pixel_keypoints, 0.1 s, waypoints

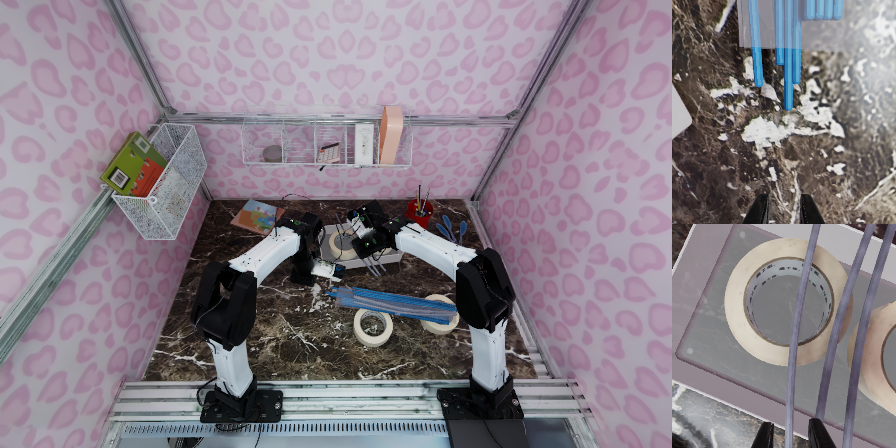R 80 79 928, -28 26 93, 84 -41 36, 19. L -76 176 859, 14 65 74, -18 75 -63, 18. Camera 871, 0 -64 -77

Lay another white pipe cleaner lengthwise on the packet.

R535521512515536510528528513 L467553501474596497477576504
